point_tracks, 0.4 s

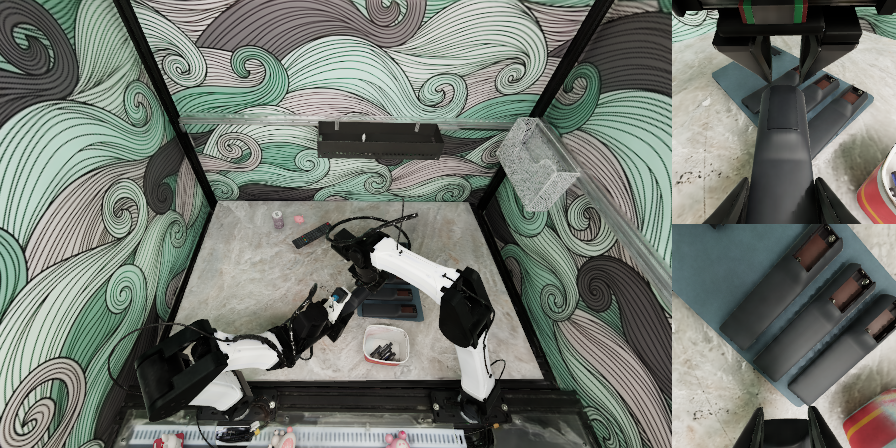R 106 179 880, 19 49 85, 70 54 -46, 32. L 24 249 843, 62 -19 76, 71 55 -44, 44. Camera 901, 2 -64 -77
0: (367.0, 268.5, 0.778)
1: (364.3, 277.1, 0.892)
2: (377.3, 287.9, 0.868)
10: (316.7, 328.0, 0.752)
11: (352.3, 316.5, 0.828)
12: (336.5, 301.5, 0.857)

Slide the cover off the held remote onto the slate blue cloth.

0: (364.8, 271.5, 0.779)
1: (362.3, 279.5, 0.894)
2: (375.0, 290.4, 0.870)
10: (316.7, 328.0, 0.752)
11: (346.8, 311.2, 0.838)
12: (341.8, 306.6, 0.847)
